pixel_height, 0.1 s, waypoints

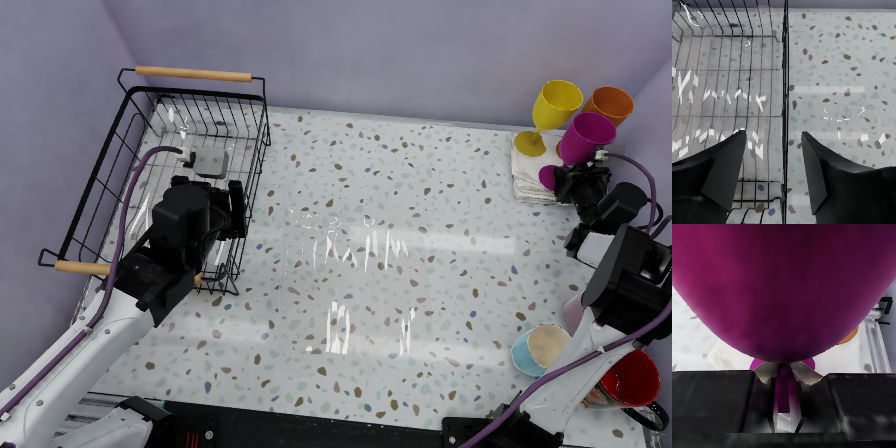R 498 804 533, -6 13 99, 100 2 5, 8. L -198 662 367, 8 45 89, 100 1 -9, 56. Camera 867, 0 90 44, 100 0 0

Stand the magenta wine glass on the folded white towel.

R562168065501500499539 L225204204499500500501
